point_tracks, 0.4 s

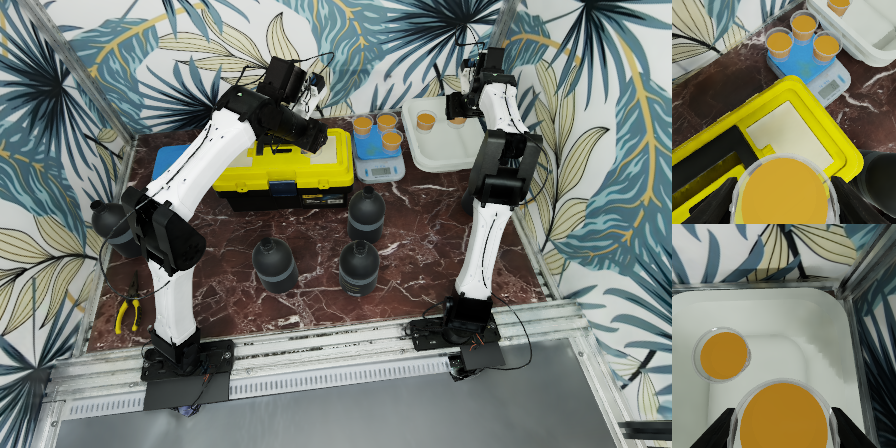R 354 -325 1014, -1 -11 99, 100 -8 0, 62. L -57 -206 817, 36 -5 93, 84 46 -30, 62. Camera 852, -2 -51 -86
0: (476.3, 100.7, 0.895)
1: (445.2, 111.7, 1.014)
2: (473.7, 109.5, 1.014)
10: (285.6, 123.7, 0.705)
11: (325.9, 141.7, 0.804)
12: (296.8, 128.1, 0.829)

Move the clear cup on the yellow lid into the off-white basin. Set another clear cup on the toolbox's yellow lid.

0: (478.8, 99.5, 0.904)
1: (447.7, 108.8, 1.022)
2: (473.4, 106.4, 1.024)
10: (292.1, 124.8, 0.706)
11: (330.3, 140.7, 0.807)
12: (303.4, 128.3, 0.828)
